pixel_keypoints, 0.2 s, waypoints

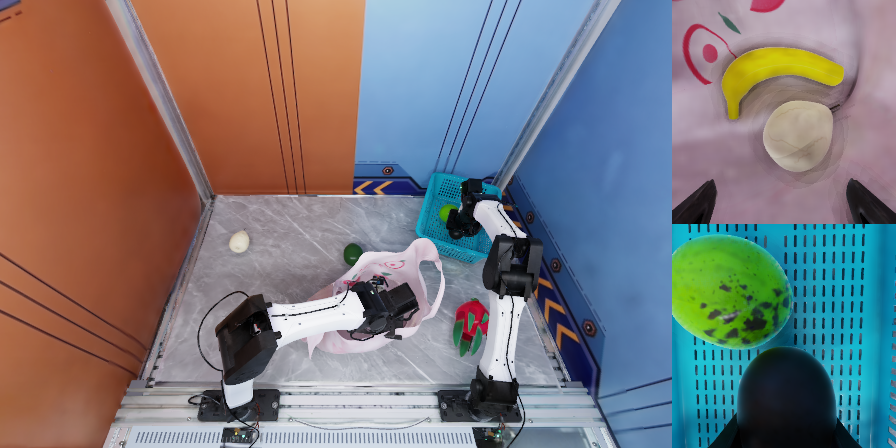R 435 19 1081, 12 33 94, 93 30 -22, 47. L 107 275 812, 16 44 89, 98 6 -20, 94. Camera 905, 1 -63 -78

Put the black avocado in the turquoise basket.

R630493506613505505629511508 L541641493565654497520646495
